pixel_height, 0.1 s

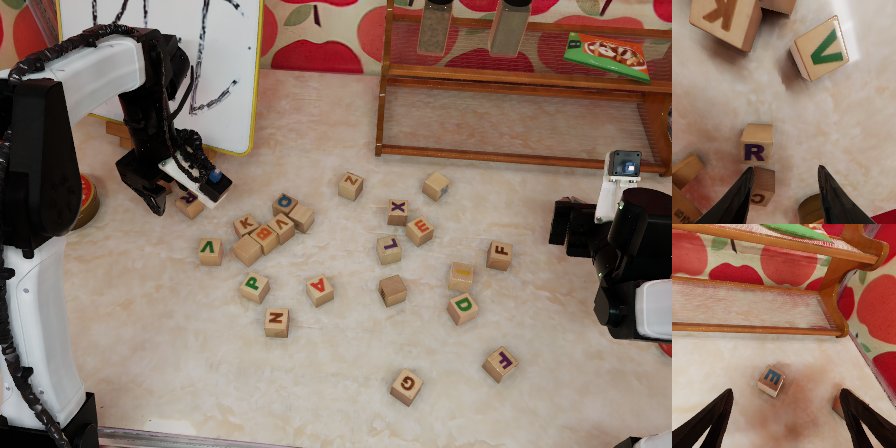R 379 624 483, 24 39 89, 97 -16 -20, 95. L -243 653 525, -3 100 -8, -51 -8 -86, 52. Camera 712, 1 81 59, 100 -1 0

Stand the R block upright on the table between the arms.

R601207088 L178184063508503497501
